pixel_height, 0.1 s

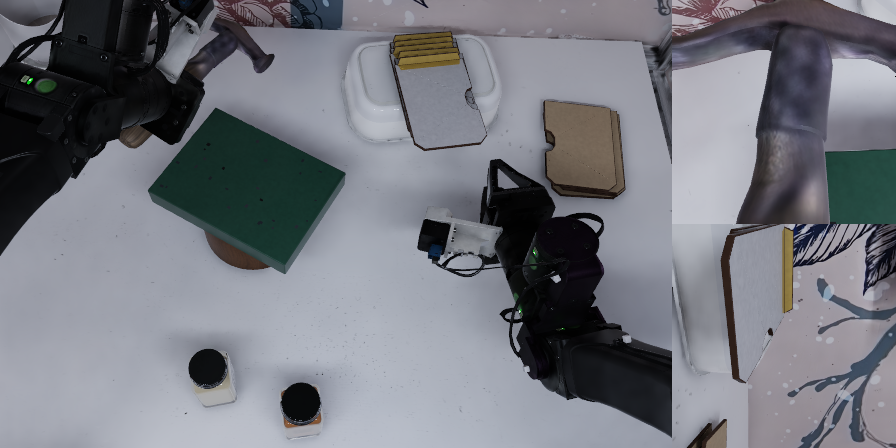R 226 687 414, -14 21 97, -3 -98 21, 41. L -151 586 470, 20 71 68, 85 22 -48, 31. Camera 833, 4 89 45, 100 -4 0

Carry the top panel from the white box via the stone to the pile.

R487175147501501501499 L179085247500500500470
